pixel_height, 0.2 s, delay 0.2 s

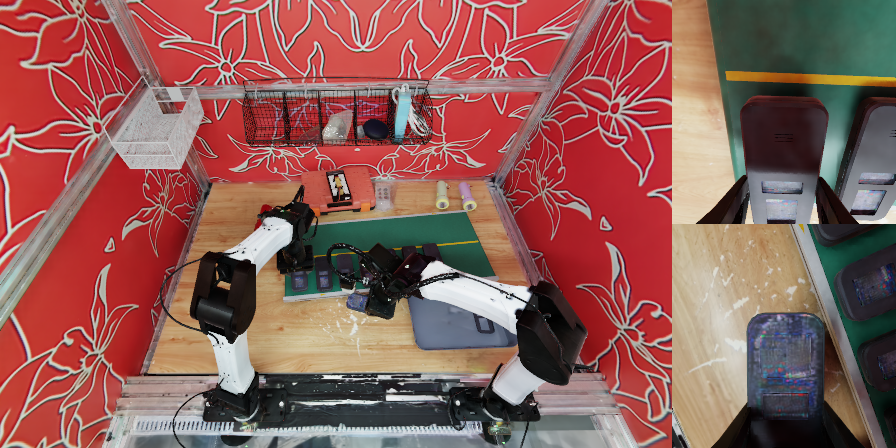R 82 784 324, -29 95 9, 30 1 95, 47. L -128 801 437, 0 100 0, 99 0 12, 47. Camera 864, -2 79 61, 100 2 0

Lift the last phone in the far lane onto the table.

R364321060499478506456 L301272056499501500456
